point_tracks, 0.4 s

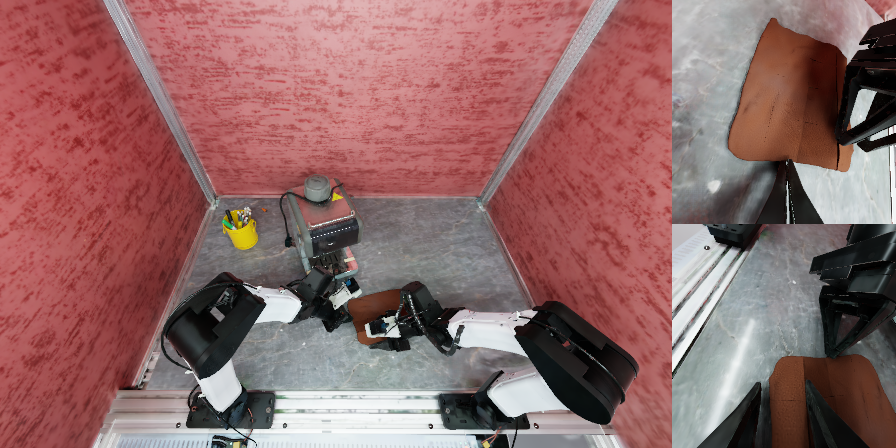R 103 319 732, -77 44 47, -19 -85 49, 40. L 37 282 783, 69 45 57, 38 45 -81, 0. Camera 798, 1 -64 -77
0: (411.3, 326.6, 0.676)
1: (375.6, 349.3, 0.717)
2: (370.0, 326.5, 0.747)
10: (319.5, 307.4, 0.714)
11: (349.9, 320.4, 0.774)
12: (347.1, 315.5, 0.791)

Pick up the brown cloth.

0: (414.3, 321.3, 0.657)
1: (377.4, 345.1, 0.698)
2: (371.6, 322.1, 0.727)
10: (317.9, 311.8, 0.718)
11: (346.4, 326.5, 0.780)
12: (343.5, 321.7, 0.796)
